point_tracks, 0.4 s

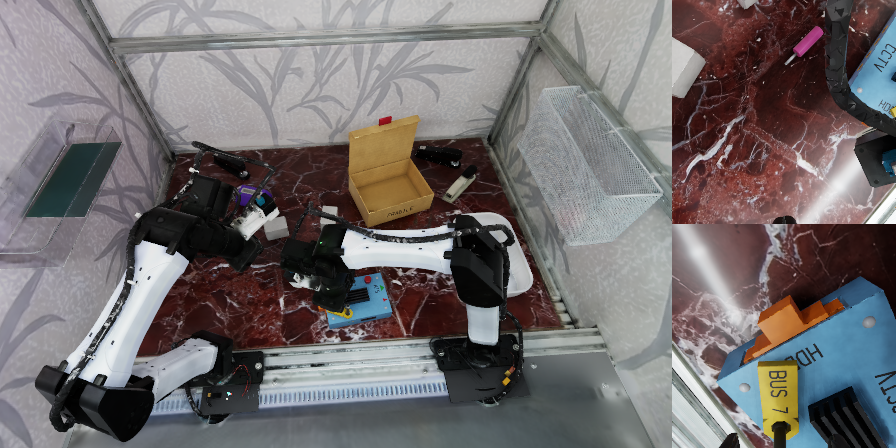R -3 181 824, 2 56 82, 35 -78 52, 39. L -168 57 750, 37 21 90, 71 56 -42, 0. Camera 872, -2 -57 -82
0: (333.6, 278.5, 0.725)
1: (330.5, 311.9, 0.809)
2: (339.2, 289.7, 0.840)
10: (220.6, 240.9, 0.641)
11: (260.9, 253.0, 0.745)
12: (255.2, 247.5, 0.754)

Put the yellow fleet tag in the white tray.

0: (332.7, 281.8, 0.739)
1: (329.3, 314.2, 0.823)
2: (337.2, 292.5, 0.854)
10: (220.6, 241.0, 0.641)
11: (260.9, 253.0, 0.745)
12: (255.2, 247.5, 0.754)
